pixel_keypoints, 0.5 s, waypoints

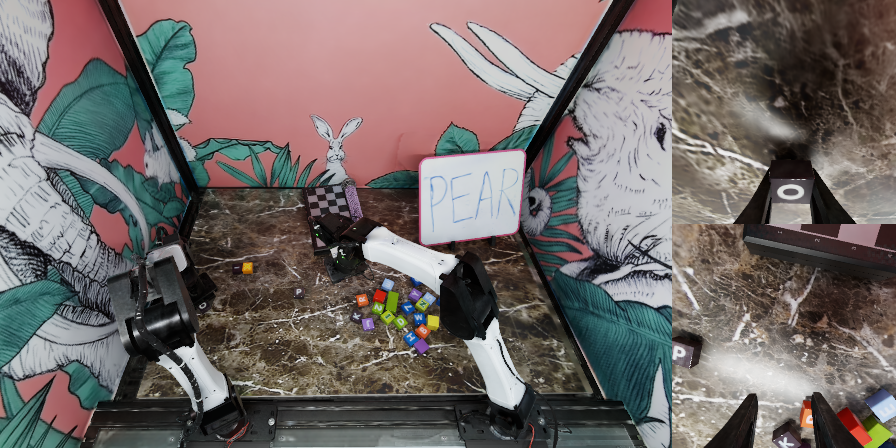R 15 138 908, -12 44 89, 92 -29 27, 43. L -364 227 898, 0 65 76, 74 -51 44, 29. Camera 863, 2 -64 -77

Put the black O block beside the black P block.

R574520548553569515558539544 L351565431375596436360607443
